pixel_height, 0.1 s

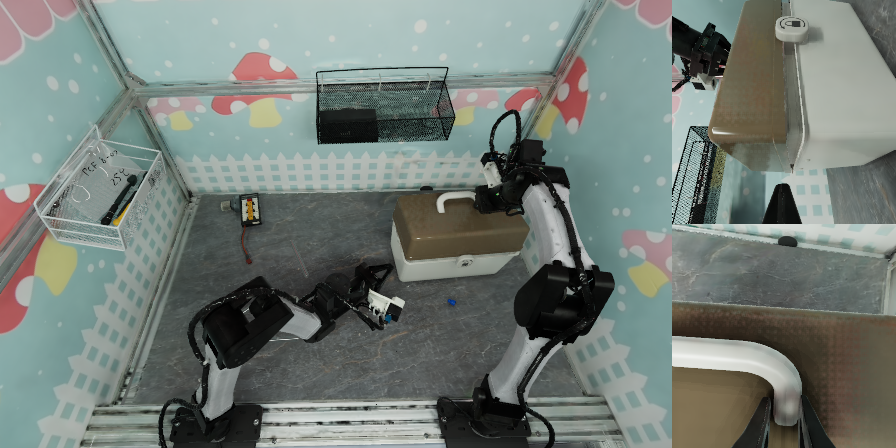R 384 647 580, -8 86 51, 99 2 13, 16. L 131 731 433, 79 3 61, -3 100 -2, 0. Camera 884, 0 78 62, 100 1 0

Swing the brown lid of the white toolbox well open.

R483192266515499499484 L388268154500500500500
